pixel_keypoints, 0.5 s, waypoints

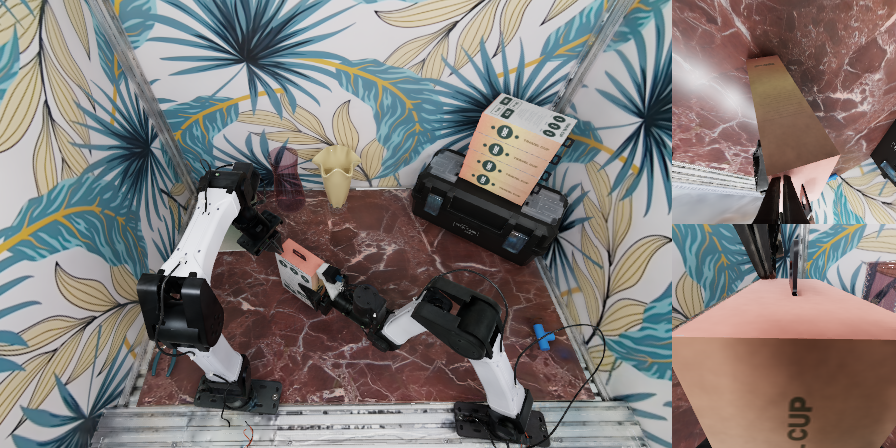R -68 143 862, -81 -45 38, 59 -64 49, 56. L -142 63 806, 38 55 74, 61 -75 25, 2. Camera 883, 0 -61 -79

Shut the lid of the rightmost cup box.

R512617502467595504483567500 L417497512448532510443542511
